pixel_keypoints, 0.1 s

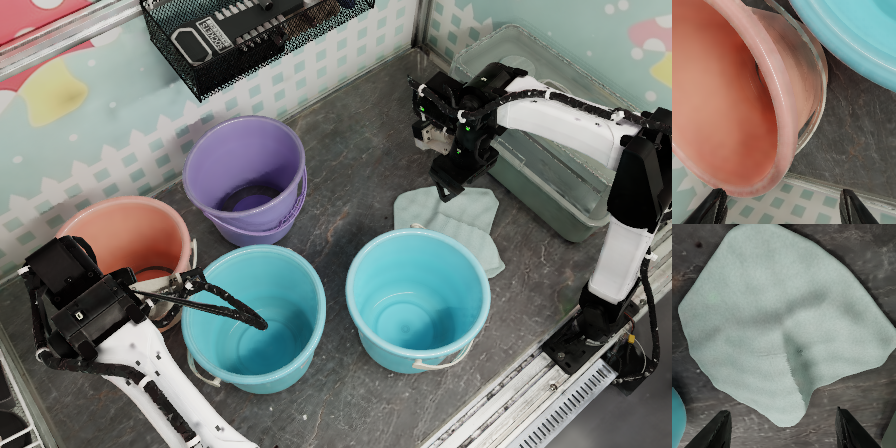R 220 -68 1014, -1 52 86, 75 -56 35, 56. L -296 120 784, -22 8 97, 39 92 1, 57. Camera 962, 0 -52 -86

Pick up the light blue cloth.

R628402530602477528629444527 L279637500305666500282587500
